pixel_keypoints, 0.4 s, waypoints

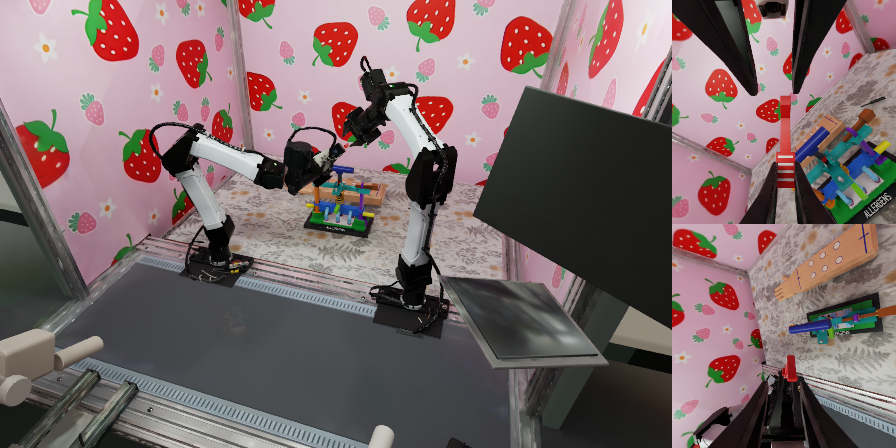R 40 -254 1252, -47 30 83, 62 78 8, 35. L -23 -198 1279, 49 -44 75, 59 80 9, 17. Camera 872, 0 -82 -58

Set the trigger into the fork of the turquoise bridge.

R535343500507360500520386500 L471420495494403494490395496
